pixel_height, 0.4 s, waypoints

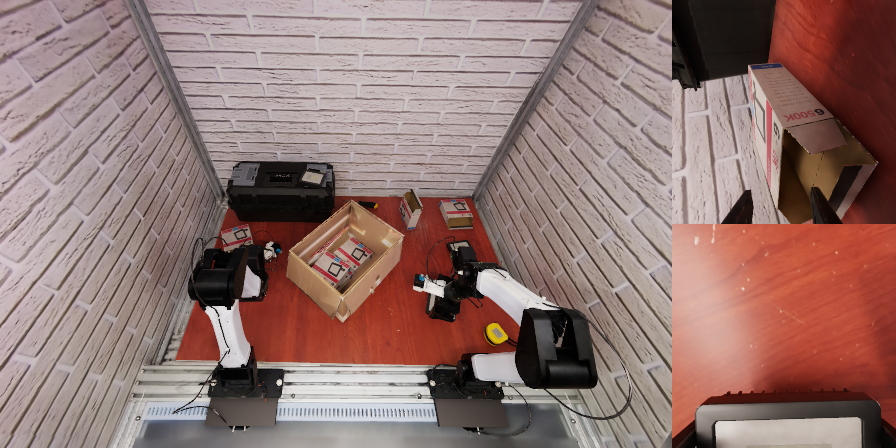R 334 839 353, -25 96 10, 36 0 93, 90. L -324 845 548, -51 36 78, 18 93 -31, 36. Camera 893, 1 78 63, 100 -2 0

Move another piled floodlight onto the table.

R418330046500440517459 L244251048500500500499
